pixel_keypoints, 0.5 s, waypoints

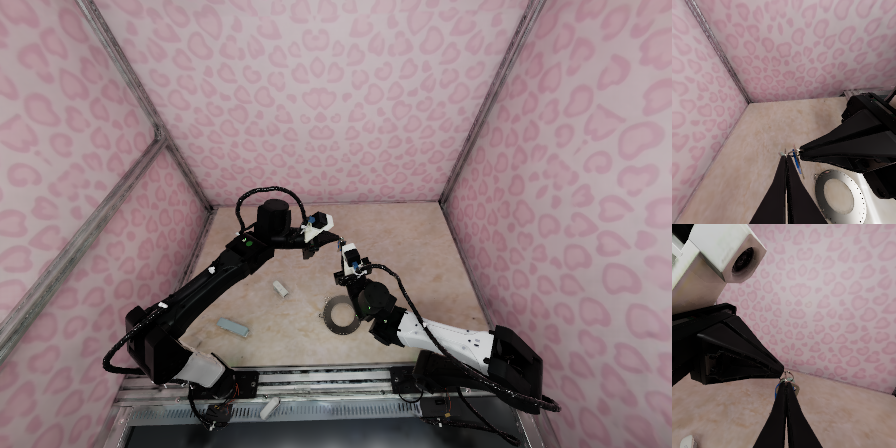R 20 64 683, -31 -82 48, 95 -29 11, 2. L -5 40 691, 93 2 38, 17 87 -46, 1. Camera 888, -1 -63 -77

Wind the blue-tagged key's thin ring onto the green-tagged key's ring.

R521593503505534504509532503 L456521501499524504498518498
